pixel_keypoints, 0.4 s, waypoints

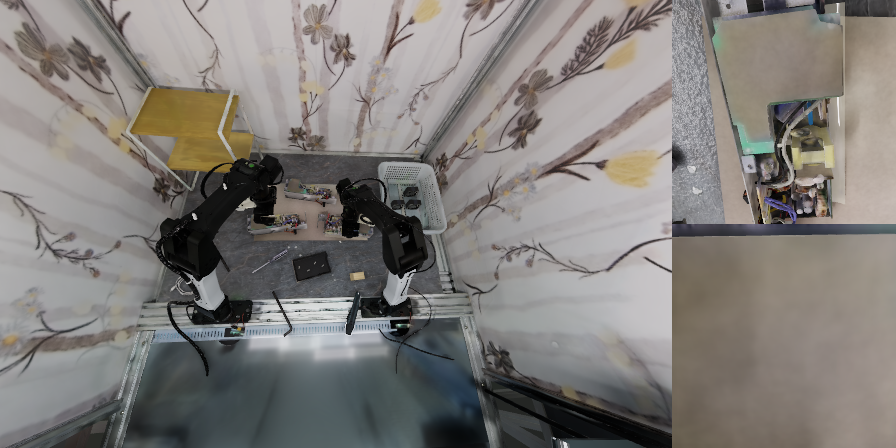R 58 8 891, -4 42 91, -6 90 -42, 95. L -254 -45 787, -9 40 91, -6 -91 40, 95. Camera 856, 8 -38 -92

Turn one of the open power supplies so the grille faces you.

R515485504513487500512519509 L427458499435463500433503500
